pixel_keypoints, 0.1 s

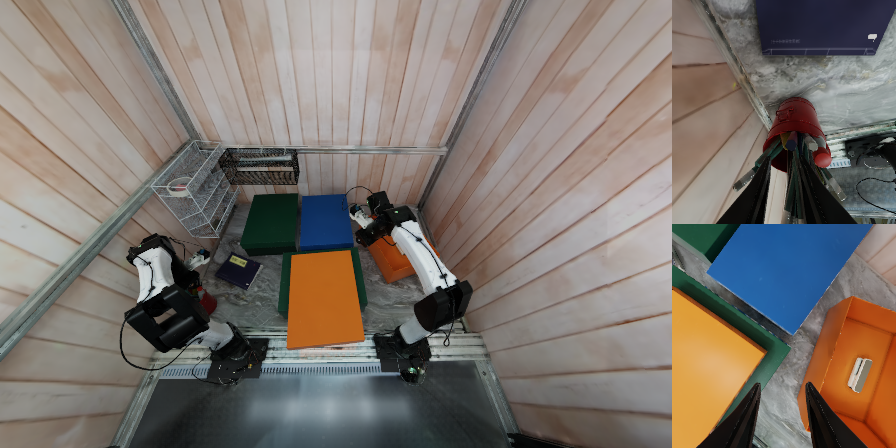R 105 53 776, -30 30 91, 77 -49 42, 48. L -551 229 745, -15 64 75, 92 37 -14, 26. Camera 874, 0 -64 -77

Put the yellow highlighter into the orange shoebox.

R541508500519528497533513503 L342569505360595504352590502
